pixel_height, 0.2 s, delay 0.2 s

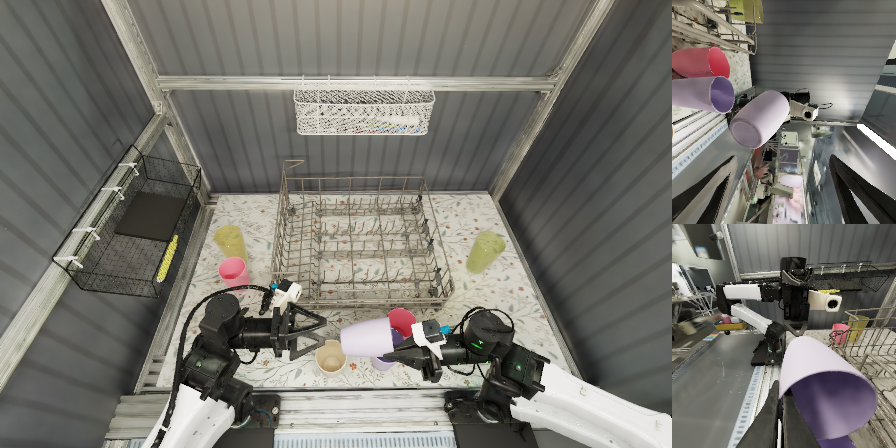R 106 636 182, -99 10 -4, -4 6 100, 5. L -35 605 215, 100 5 3, 5 -100 4, 94. Camera 884, 0 77 63, 100 0 0

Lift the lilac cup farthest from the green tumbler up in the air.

R390348296507499527495 L319332291504503494501
